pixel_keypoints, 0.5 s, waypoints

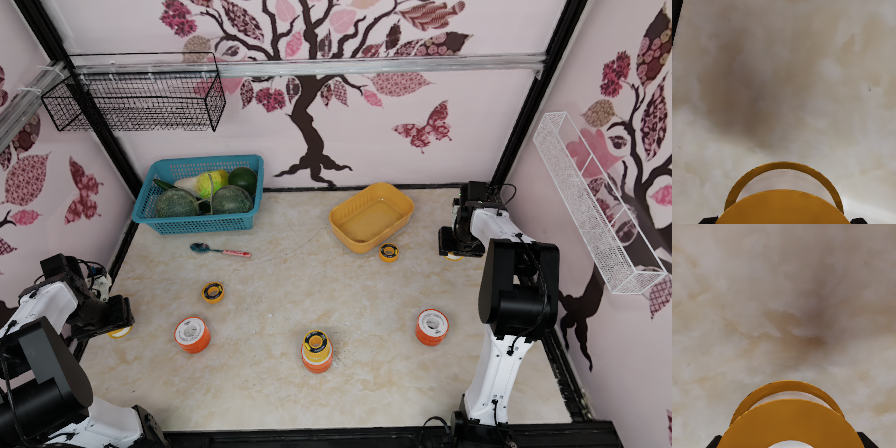R 312 70 987, 5 36 93, 100 5 -7, 57. L -506 232 862, -6 45 89, 94 -27 20, 57. Camera 875, -2 -64 -76

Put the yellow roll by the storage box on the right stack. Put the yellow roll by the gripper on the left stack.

R626596328594609347622606355 L303630441345648440315650458
